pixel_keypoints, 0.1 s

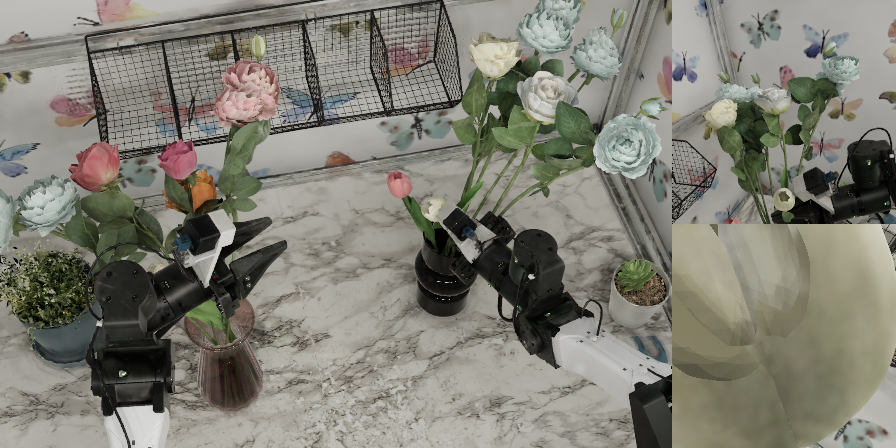R 159 -11 1464, -61 -61 51, 69 -72 -3, 4. L -79 17 1148, 84 -50 22, 54 76 -35, 33. Camera 1460, 0 -58 -81

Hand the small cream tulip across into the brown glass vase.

R670532465607455462616441463 L336593509441553500423500500
